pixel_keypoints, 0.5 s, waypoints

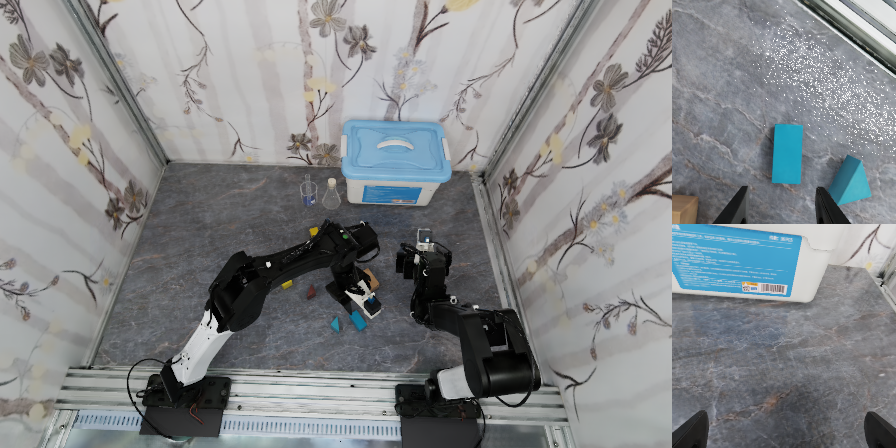R 239 76 1006, 9 -52 85, 99 0 -10, 94. L 52 216 931, 26 81 53, -81 48 -34, 41. Camera 974, 2 -54 -84

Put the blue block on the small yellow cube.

L510590531511649526531627528
